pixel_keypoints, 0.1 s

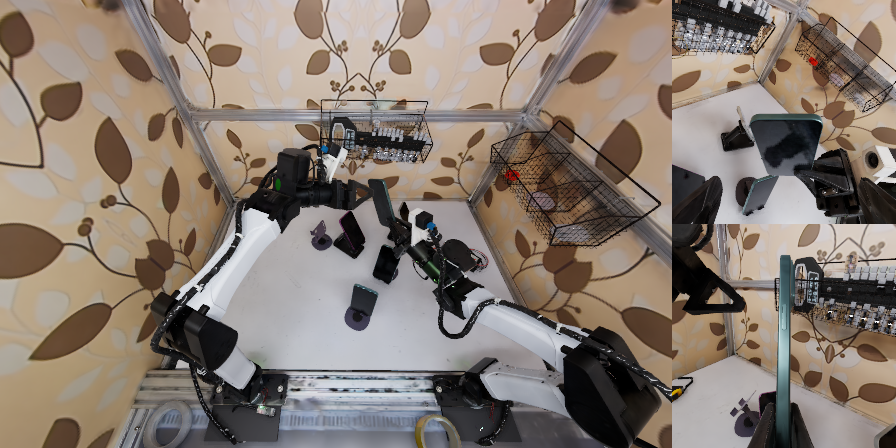R 155 -9 646, -56 -72 41, 83 -45 33, 8. L 54 -83 598, 88 -11 47, 48 21 -85, 92. Camera 798, 0 -64 -77

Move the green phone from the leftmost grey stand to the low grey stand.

R587545498553498499558493495 L478454494535454487509447499
